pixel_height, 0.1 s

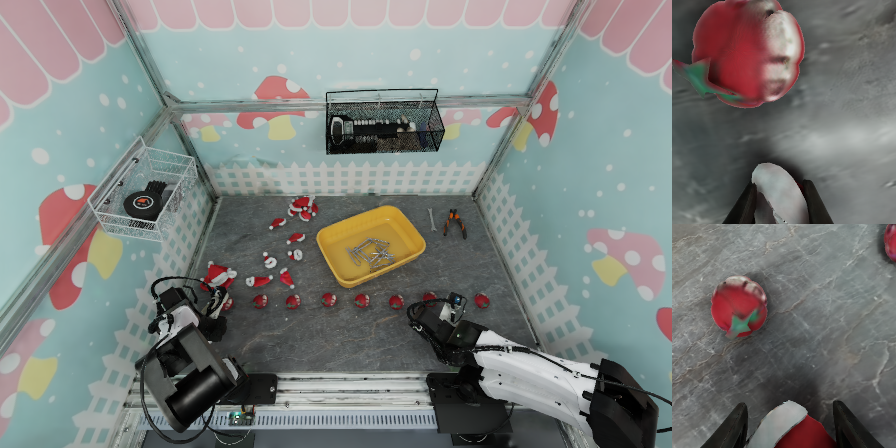R 307 845 283, 24 81 54, 91 1 -42, 56. L -363 867 281, 4 97 24, 99 0 -16, 28. Camera 884, 0 78 63, 100 0 0

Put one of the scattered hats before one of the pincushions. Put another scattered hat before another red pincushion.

R440328025501499498495 L219329018501500500495
